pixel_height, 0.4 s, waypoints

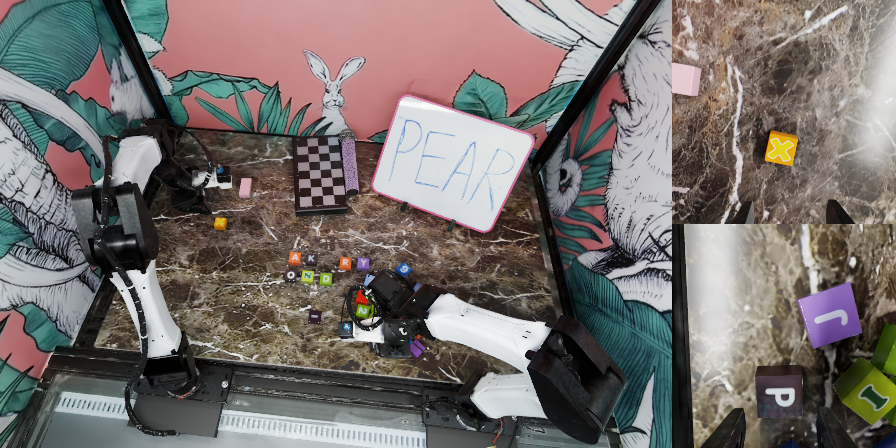R 114 882 251, -22 98 3, -1 -3 100, 41. L -311 811 571, 34 94 5, 17 -1 -99, 40. Camera 920, 2 84 54, 100 -2 0

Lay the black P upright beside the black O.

R377344019496498497501 L206204109500500500501
